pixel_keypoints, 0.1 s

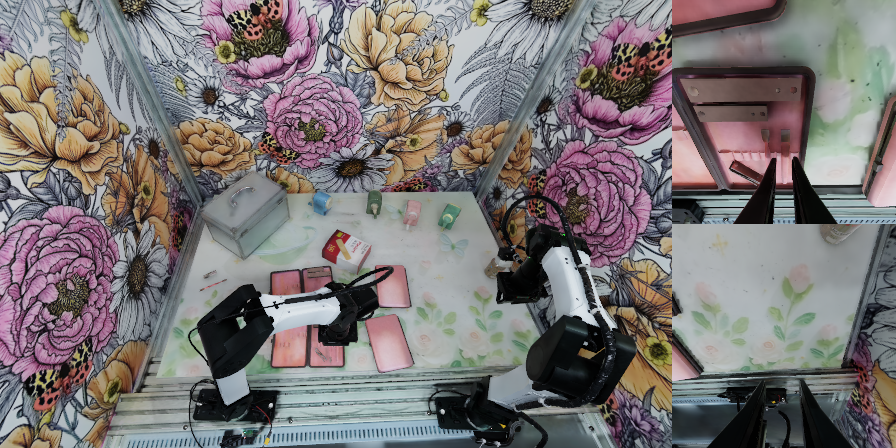R 455 203 798, -2 65 76, 100 3 0, 33. L 3 329 843, -2 64 77, 100 1 2, 16. Camera 885, 2 -64 -76

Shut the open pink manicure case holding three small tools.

R692579500660612500677613500 L497643472508667475493667479
